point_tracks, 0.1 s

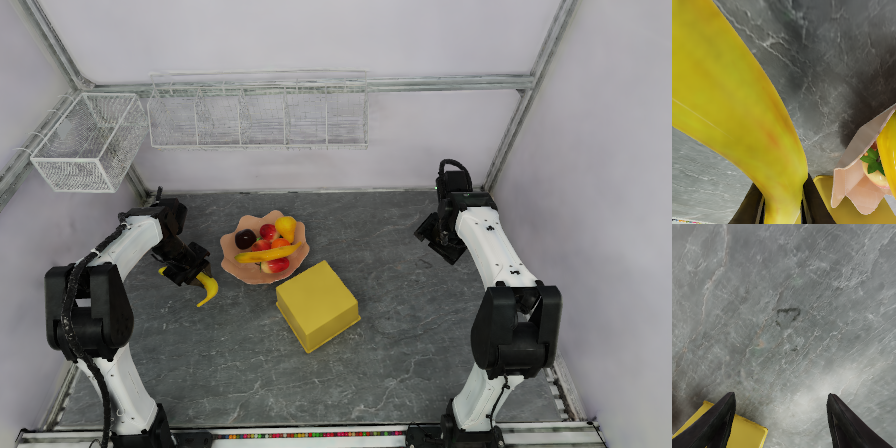R 243 56 891, 0 36 93, 75 62 -24, 66. L -336 142 925, 24 60 76, 56 -73 39, 23. Camera 892, -1 -63 -77
0: (449.0, 230.0, 0.779)
1: (420.7, 235.9, 0.902)
2: (449.4, 258.2, 0.881)
10: (177.1, 254.6, 0.834)
11: (210.1, 273.2, 0.934)
12: (198.2, 286.5, 0.917)

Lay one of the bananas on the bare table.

0: (448.9, 230.0, 0.779)
1: (420.7, 235.9, 0.902)
2: (449.3, 258.2, 0.881)
10: (163.1, 264.7, 0.818)
11: (199.6, 282.1, 0.917)
12: (187.3, 293.1, 0.907)
